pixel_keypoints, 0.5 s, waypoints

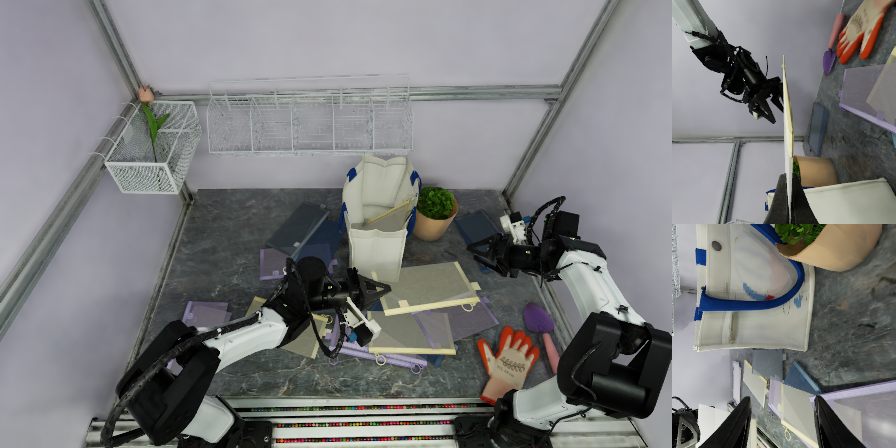R 345 71 843, -68 -4 74, 60 55 58, 48. L 106 145 751, 97 -5 22, -12 71 69, 2. Camera 900, 0 -63 -78

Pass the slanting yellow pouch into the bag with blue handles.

R683593405626548339620579369 L453589466510583445510577449
